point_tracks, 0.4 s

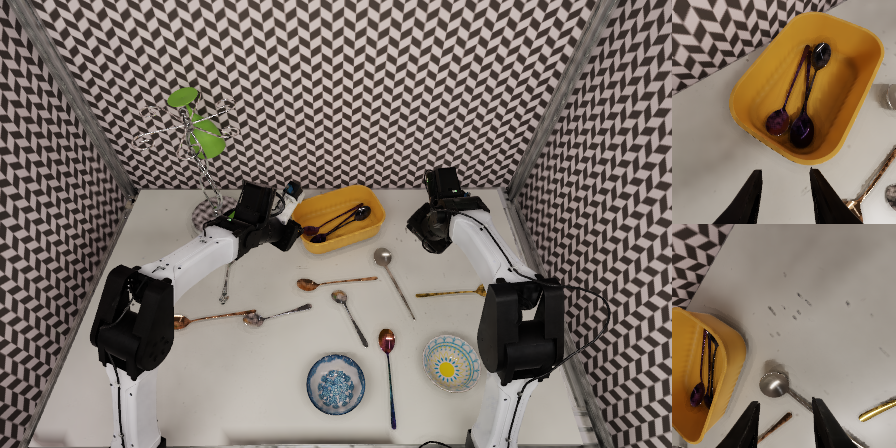R 205 24 950, -8 18 98, 70 71 -7, 39. L -106 10 975, 40 -3 92, 82 46 -34, 37. Camera 889, 0 -62 -78
0: (438.7, 225.1, 0.832)
1: (413.0, 225.0, 0.952)
2: (430.7, 242.8, 0.948)
10: (265.2, 230.0, 0.865)
11: (301.9, 233.3, 0.965)
12: (283.9, 222.6, 0.985)

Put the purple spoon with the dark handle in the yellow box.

0: (438.7, 225.0, 0.832)
1: (412.8, 224.9, 0.952)
2: (430.8, 242.9, 0.947)
10: (255.3, 232.0, 0.844)
11: (292.3, 237.3, 0.946)
12: (273.3, 225.6, 0.965)
